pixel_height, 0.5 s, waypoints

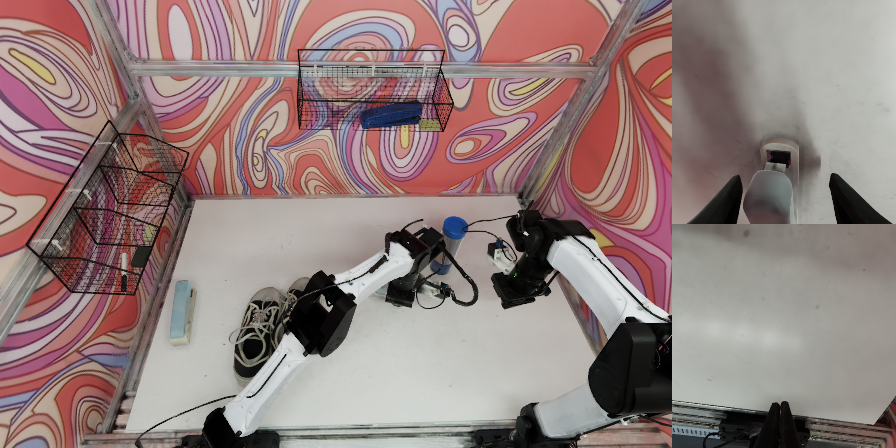R 389 737 399, 0 100 -1, 98 1 18, 0. L 172 850 494, 3 98 17, -23 18 -96, 62. Camera 884, 0 76 65, 100 0 0

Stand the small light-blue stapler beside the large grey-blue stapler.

R507304147500500500500 L397291030502498500438
